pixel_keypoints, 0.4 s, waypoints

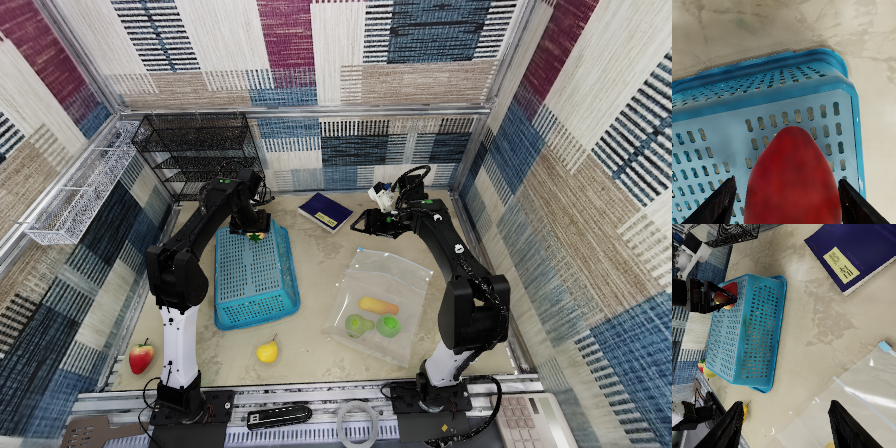R 74 12 835, -71 17 68, 70 14 70, 60. L -260 25 944, 1 46 89, 100 -4 1, 72. Camera 883, -2 -62 -79

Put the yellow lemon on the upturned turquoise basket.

R561495500516503496535509503 L389454356424474383389479386
